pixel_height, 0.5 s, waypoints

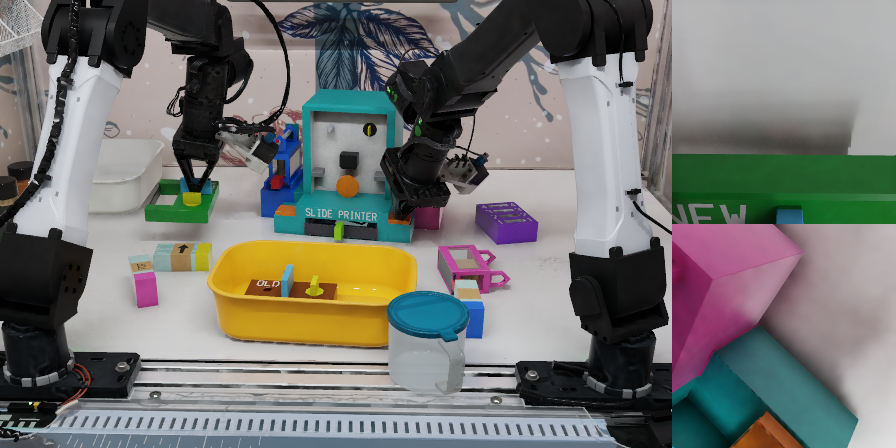R 98 418 1087, -21 88 43, 32 48 -81, 0. L -212 385 1120, -16 98 9, -2 8 -100, 8. Camera 467, 0 37 93, 100 0 0

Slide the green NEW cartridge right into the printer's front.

R401215044499501499500 L237147140561454484492
